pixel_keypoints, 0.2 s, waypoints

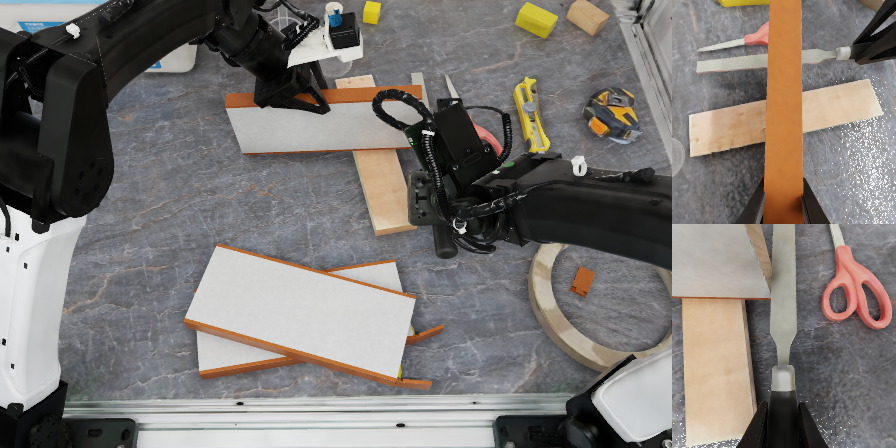R 135 -41 800, -3 -10 99, 100 -3 3, 20. L -20 -165 802, 62 39 68, -2 87 -49, 22. Camera 727, 2 -50 -87

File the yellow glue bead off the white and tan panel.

R616450517583436512598435513 L420259525478350531478333518
